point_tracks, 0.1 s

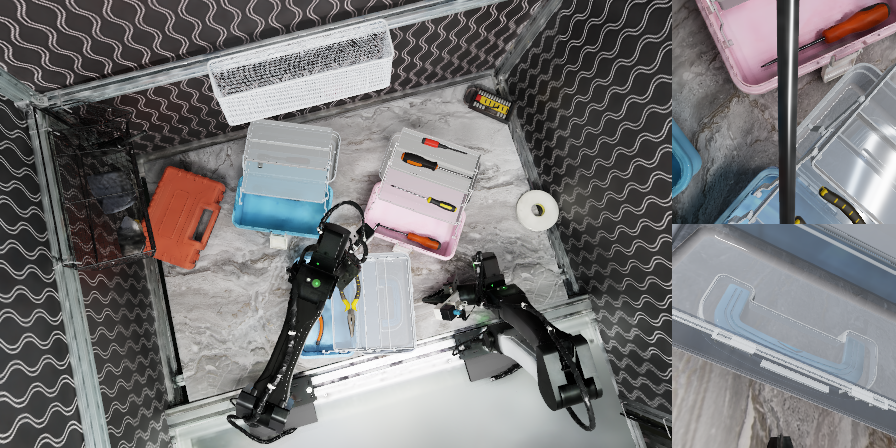R 251 206 1182, -88 19 44, -28 -95 -16, 0. L 26 83 1030, 34 -10 94, 70 69 -18, 6. Camera 1246, 0 -17 -98
0: (471.9, 294.0, 1.129)
1: (428.3, 302.6, 1.184)
2: (426.5, 295.9, 1.180)
10: (329.1, 268.2, 0.918)
11: (350.7, 262.4, 1.028)
12: (343.1, 254.9, 1.032)

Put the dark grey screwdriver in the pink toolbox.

0: (471.9, 293.9, 1.129)
1: (428.3, 302.5, 1.183)
2: (426.5, 295.8, 1.180)
10: (341.7, 255.9, 0.925)
11: (362.1, 251.4, 1.034)
12: (357.9, 244.2, 1.037)
